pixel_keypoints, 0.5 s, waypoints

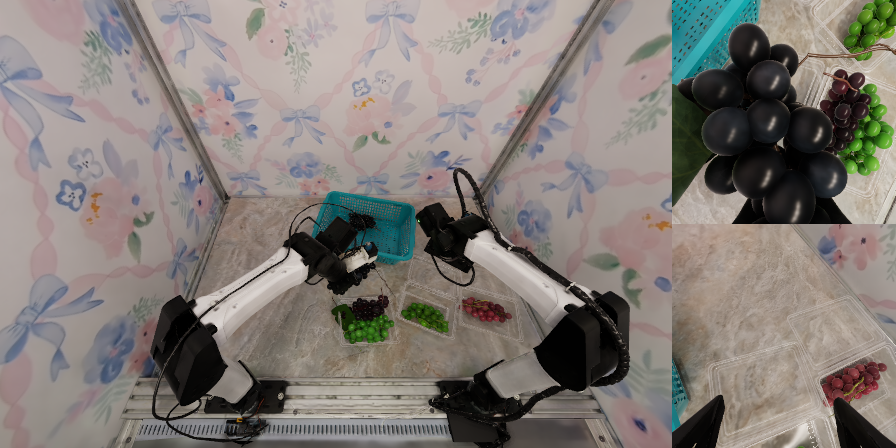R 346 89 724, 47 22 85, 74 42 -52, 79. L 36 154 685, 40 42 82, 42 71 -57, 26. Camera 797, 0 -63 -78

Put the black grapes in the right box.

R597520526575518525612526553 L494572469517597471512581464
